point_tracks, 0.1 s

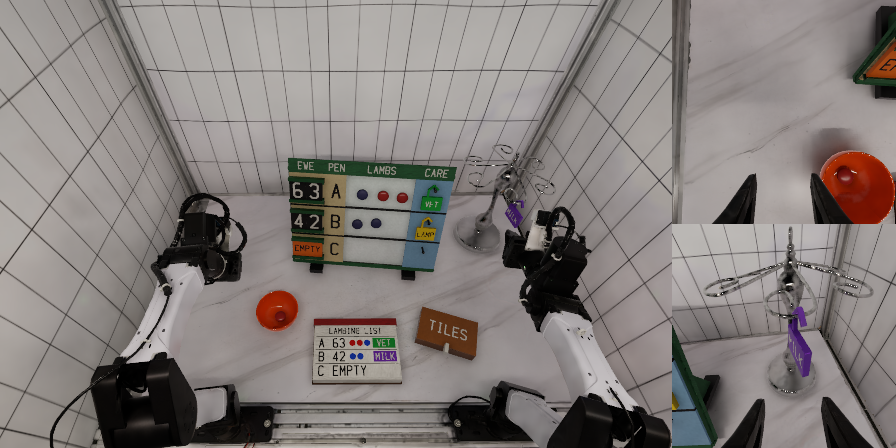R 442 28 806, 12 -55 83, 99 10 -7, 43. L -268 111 838, 1 18 98, 100 0 -1, 39. Camera 885, -1 -65 -76
0: (537.9, 268.3, 0.706)
1: (505.5, 234.3, 0.808)
2: (532.3, 237.0, 0.803)
10: (211.4, 265.3, 0.720)
11: (241.1, 268.2, 0.838)
12: (217.9, 268.2, 0.839)

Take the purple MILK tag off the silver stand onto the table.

0: (551.3, 267.8, 0.711)
1: (513.9, 232.7, 0.808)
2: (539.8, 233.1, 0.806)
10: (211.4, 265.4, 0.720)
11: (240.9, 268.2, 0.838)
12: (218.0, 268.2, 0.839)
